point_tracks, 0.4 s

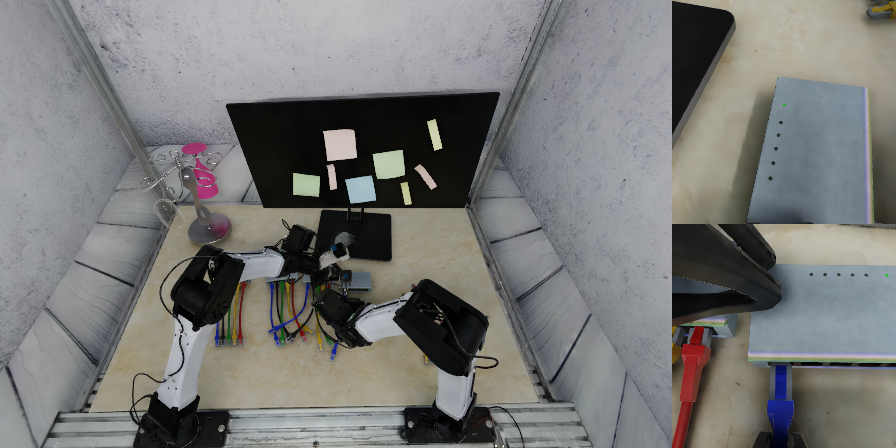R 25 229 941, 0 -10 100, 100 0 0, 6. L 10 154 990, 79 31 53, 16 74 -66, 14. Camera 877, -1 -67 -74
0: (345.9, 318.1, 0.822)
1: (340.3, 302.2, 0.941)
2: (349.0, 302.2, 0.941)
10: (306.6, 264.6, 0.927)
11: (340.2, 278.6, 0.979)
12: (338.4, 269.3, 1.001)

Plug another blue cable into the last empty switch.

0: (346.1, 317.2, 0.825)
1: (341.5, 301.5, 0.944)
2: (348.3, 301.5, 0.944)
10: (306.4, 266.7, 0.931)
11: (339.2, 281.3, 0.985)
12: (337.4, 272.1, 1.007)
